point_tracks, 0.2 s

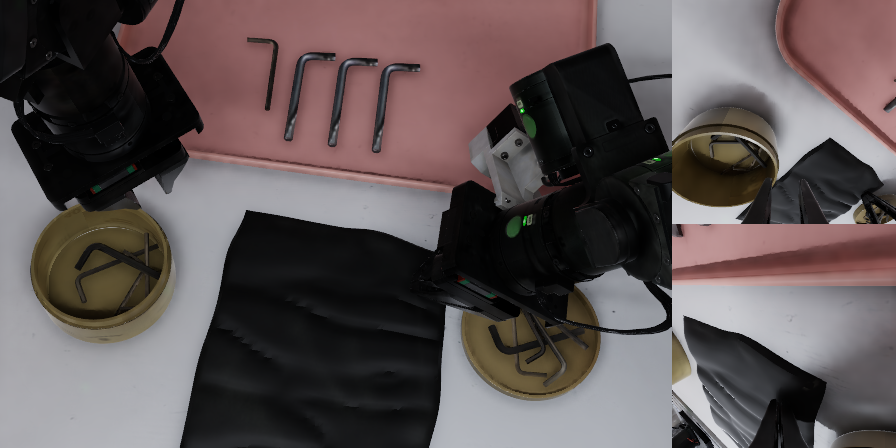R 67 42 742, -60 27 76, 78 41 47, 0. L -131 -27 702, 11 40 91, 85 -51 12, 17. Camera 701, 3 -44 -90
0: (554.4, 240.6, 0.651)
1: (418.0, 277.5, 0.737)
2: (438.4, 288.0, 0.747)
10: (86.2, 94.2, 0.593)
11: (168.3, 171.4, 0.705)
12: (121.1, 198.6, 0.700)

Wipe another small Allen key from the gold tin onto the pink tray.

0: (555.6, 242.2, 0.653)
1: (422.5, 280.2, 0.741)
2: (443.2, 290.7, 0.750)
10: (12.3, 171.4, 0.574)
11: (130.3, 224.9, 0.683)
12: (96.5, 271.9, 0.677)
